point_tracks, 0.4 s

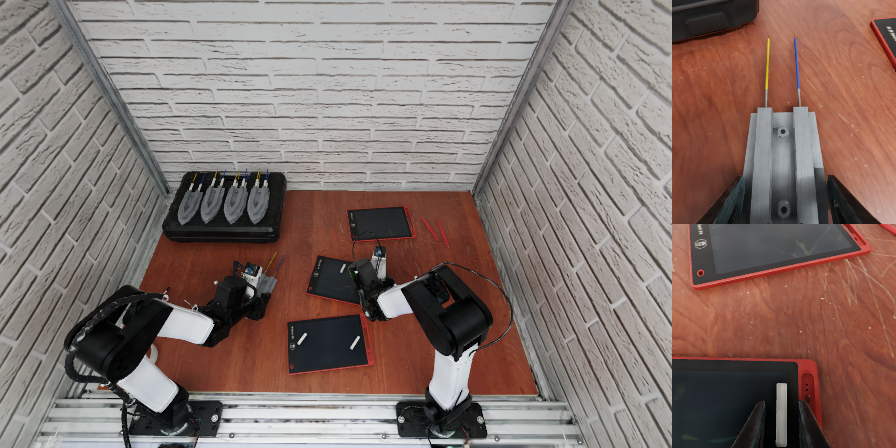R 121 161 1016, 16 -17 97, 98 16 -14, 22. L -228 204 979, 24 -14 96, 94 27 -19, 57. Camera 910, 1 -63 -78
0: (373.7, 291.2, 0.899)
1: (369.0, 275.6, 1.019)
2: (382.6, 278.1, 1.013)
10: (237.0, 309.2, 0.864)
11: (270.3, 297.5, 0.971)
12: (246.6, 289.5, 0.986)

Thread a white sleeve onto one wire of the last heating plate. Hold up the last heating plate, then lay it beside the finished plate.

0: (373.6, 291.3, 0.901)
1: (370.6, 276.3, 1.020)
2: (380.8, 278.2, 1.015)
10: (237.2, 308.8, 0.864)
11: (268.1, 296.7, 0.973)
12: (249.0, 290.2, 0.986)
